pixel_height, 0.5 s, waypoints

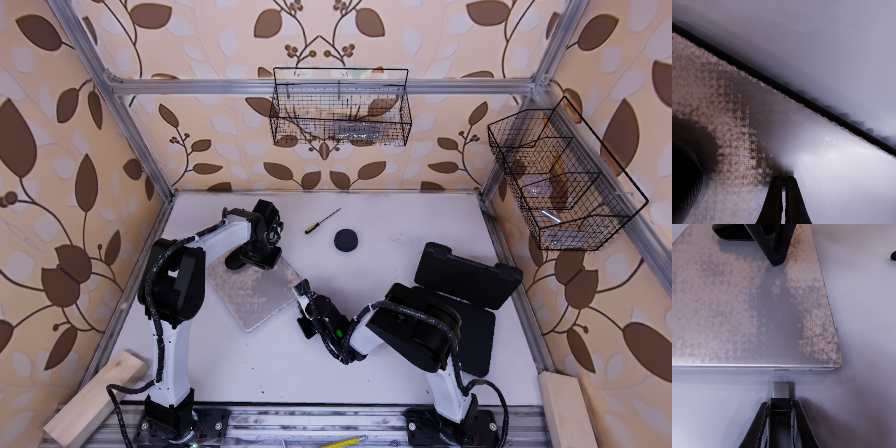R -100 880 420, -54 54 65, 77 0 64, 13. L -216 862 544, 2 99 13, 93 2 -35, 0. Camera 893, -1 77 63, 100 1 0

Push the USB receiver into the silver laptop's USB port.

R303306013500500500487 L268268022498500499500
